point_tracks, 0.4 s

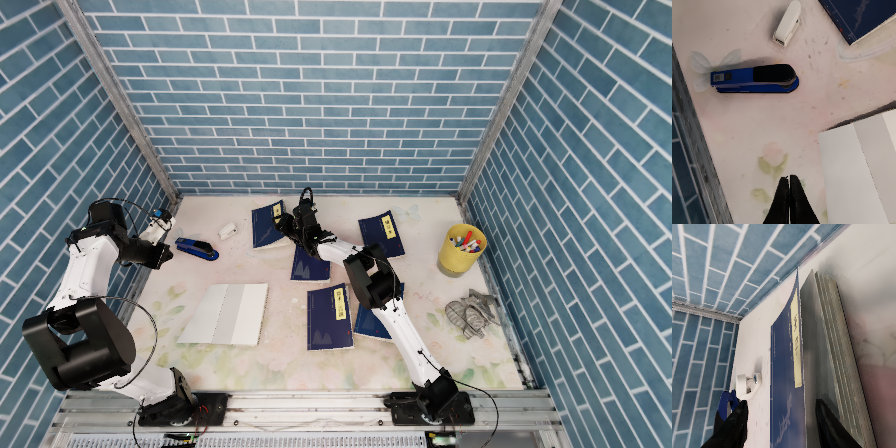R -197 -4 1077, -68 -24 69, 54 47 70, 50. L -465 87 851, 16 21 97, 94 26 -21, 0. Camera 887, 1 -64 -77
0: (300.6, 231.8, 0.995)
1: (273.2, 218.2, 1.053)
2: (286.4, 227.6, 1.102)
10: (133.7, 250.2, 0.735)
11: (171.1, 256.6, 0.849)
12: (165.1, 254.5, 0.853)

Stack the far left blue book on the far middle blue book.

0: (300.5, 230.9, 0.990)
1: (272.6, 216.9, 1.047)
2: (286.0, 226.3, 1.097)
10: (133.8, 250.3, 0.735)
11: (171.1, 256.6, 0.849)
12: (165.1, 254.5, 0.853)
